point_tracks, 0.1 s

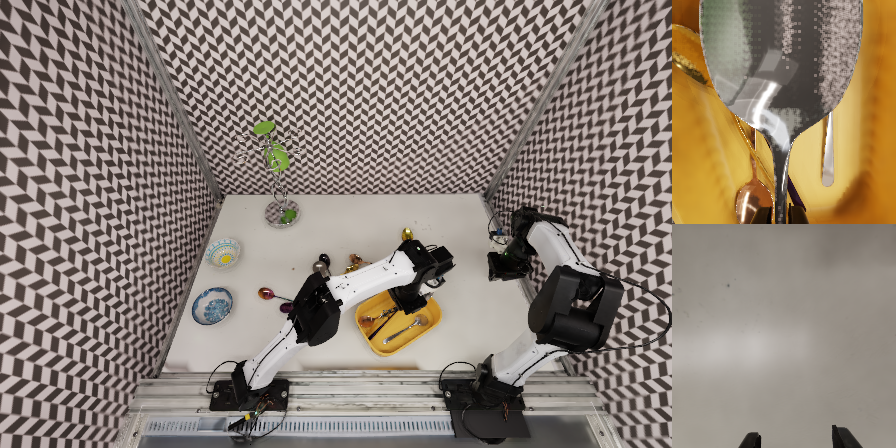R 482 160 841, 3 65 76, 100 0 -3, 34. L 185 230 796, 3 64 77, 40 70 -59, 7. Camera 871, -1 -63 -78
0: (516.1, 254.9, 0.749)
1: (488.4, 277.7, 0.841)
2: (506.9, 277.8, 0.840)
10: (408.6, 285.8, 0.703)
11: (404.0, 309.8, 0.788)
12: (398.8, 301.5, 0.804)

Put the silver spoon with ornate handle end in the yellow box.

0: (517.7, 252.8, 0.751)
1: (488.9, 274.8, 0.845)
2: (507.7, 275.2, 0.843)
10: (409.5, 286.9, 0.708)
11: (403.2, 309.3, 0.795)
12: (399.6, 303.0, 0.807)
